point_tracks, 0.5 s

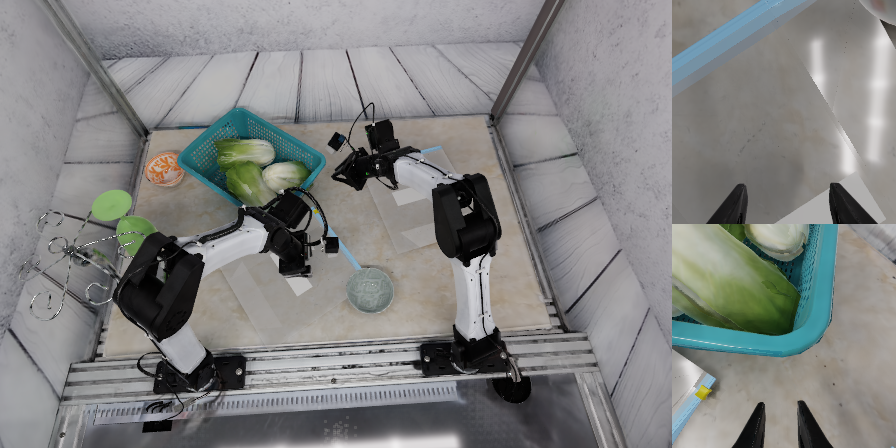R 5 -139 1002, -71 6 70, 41 -77 48, 23. L -72 104 928, 37 45 82, 5 87 -50, 51. Camera 912, 0 -46 -89
0: (371.5, 166.1, 0.917)
1: (334.5, 179.3, 0.991)
2: (340.9, 168.2, 1.012)
10: (285.1, 246.2, 0.830)
11: (307.9, 277.7, 0.910)
12: (307.6, 252.1, 0.945)

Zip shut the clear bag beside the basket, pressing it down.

0: (370.6, 172.1, 0.926)
1: (334.9, 198.0, 0.977)
2: (333.8, 184.7, 0.999)
10: (285.2, 244.1, 0.826)
11: (309.2, 275.0, 0.907)
12: (308.8, 249.5, 0.941)
